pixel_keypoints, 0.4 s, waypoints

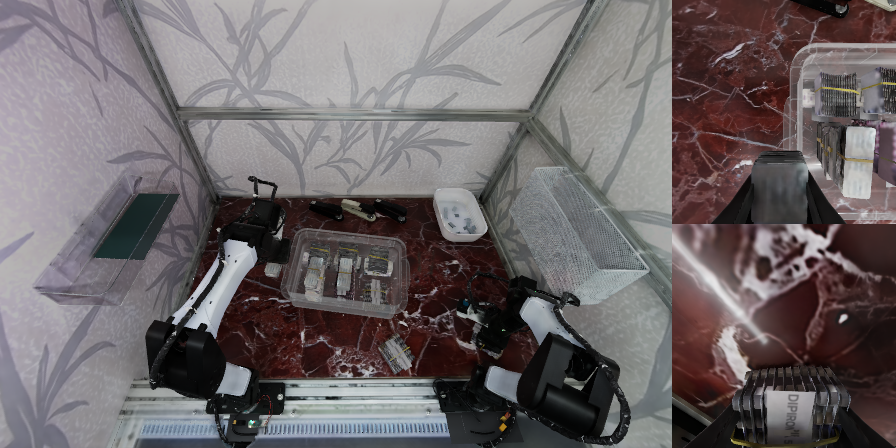R 438 332 843, -8 60 79, 60 -60 52, 63. L -169 86 827, 5 24 97, 99 10 -7, 37. Camera 883, 1 -63 -77

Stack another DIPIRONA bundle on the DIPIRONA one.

R676639466649668484654651459 L431534500450546501435542499
